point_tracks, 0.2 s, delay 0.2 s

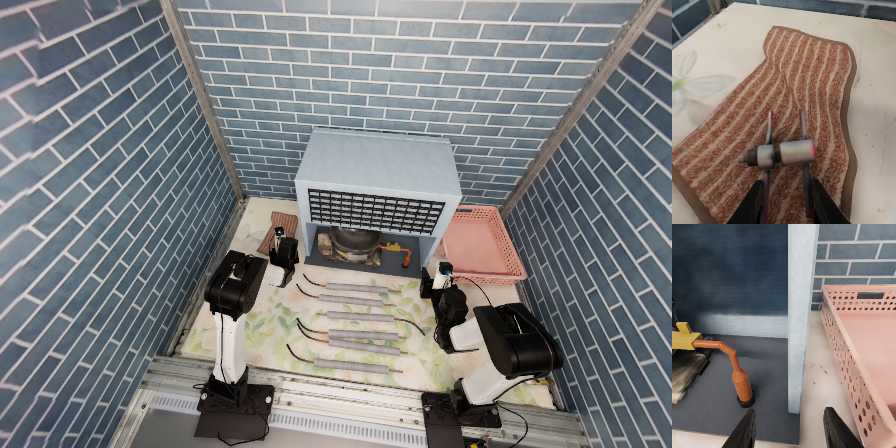R 321 158 902, 3 -63 77, 100 3 -2, 45. L -209 98 1061, -24 -29 93, 96 -18 20, 31. Camera 906, 0 -64 -77
0: (441.5, 301.8, 0.809)
1: (422.1, 270.8, 0.902)
2: (441.7, 271.4, 0.901)
10: (285.0, 261.6, 0.950)
11: (289.4, 247.6, 1.066)
12: (276.5, 250.1, 1.056)

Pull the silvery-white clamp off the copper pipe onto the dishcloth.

0: (441.5, 301.7, 0.809)
1: (422.0, 270.7, 0.902)
2: (441.9, 271.4, 0.901)
10: (284.2, 259.2, 0.953)
11: (286.1, 244.2, 1.065)
12: (276.2, 246.5, 1.057)
